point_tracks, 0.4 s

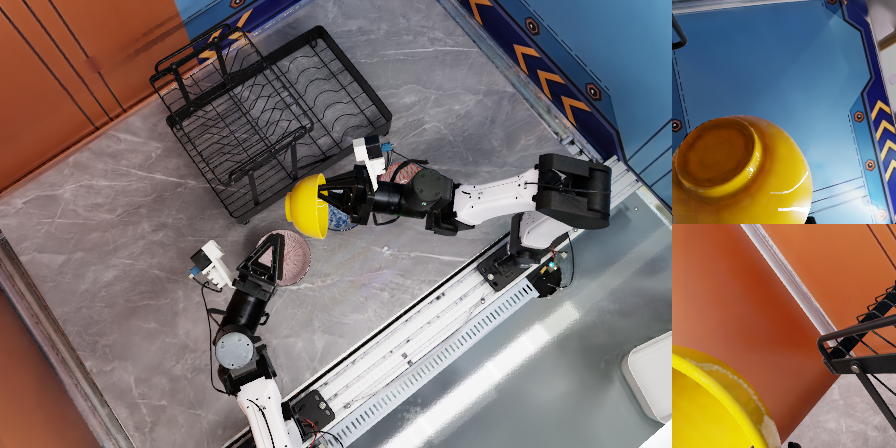R -29 -62 1215, -98 -13 -17, -6 -59 81, 6. L -100 30 1143, 40 -92 0, -1 -1 -100, 93. Camera 1426, 0 -28 -96
0: (385.4, 197.7, 1.236)
1: (319.6, 192.6, 1.205)
2: (319.0, 184.4, 1.226)
10: (246.0, 308.8, 1.143)
11: (271.5, 242.8, 1.087)
12: (278.3, 241.5, 1.200)

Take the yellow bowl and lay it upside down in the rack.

0: (386.3, 194.2, 1.217)
1: (321.9, 187.5, 1.174)
2: (320.3, 180.9, 1.189)
10: (245.9, 308.7, 1.143)
11: (271.7, 242.9, 1.086)
12: (278.3, 241.4, 1.199)
